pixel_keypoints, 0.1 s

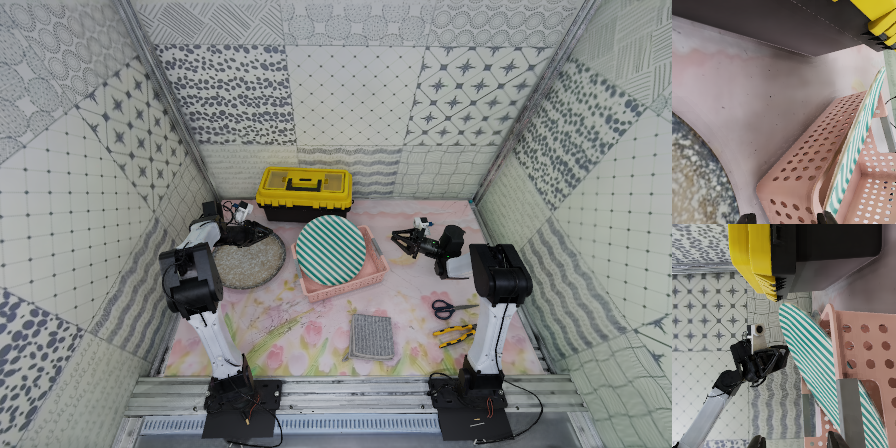R 206 42 952, -91 -30 29, 3 65 76, 30. L -239 34 952, 75 1 66, 62 -35 -70, 26. Camera 882, 1 -63 -77

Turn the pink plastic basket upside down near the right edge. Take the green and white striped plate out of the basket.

R589547519557525514555536506 L411506522449513483445518501
